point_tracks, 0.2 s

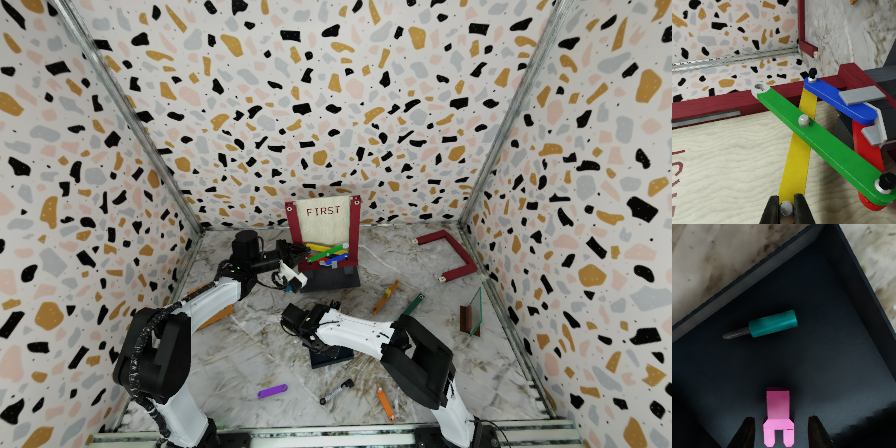R -28 365 805, 9 53 84, 94 24 -25, 31. L -91 84 813, 87 -19 45, -21 68 70, 8. Camera 865, -2 -68 -73
0: (321.2, 337.7, 0.704)
1: (318.9, 341.3, 0.811)
2: (334.5, 347.4, 0.798)
10: (267.7, 261.3, 0.758)
11: (305.8, 254.2, 0.823)
12: (307.1, 248.5, 0.803)

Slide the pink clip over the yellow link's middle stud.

0: (322.3, 337.1, 0.714)
1: (319.4, 340.3, 0.822)
2: (335.1, 346.4, 0.810)
10: (267.7, 261.2, 0.758)
11: (306.0, 253.4, 0.820)
12: (306.9, 249.4, 0.806)
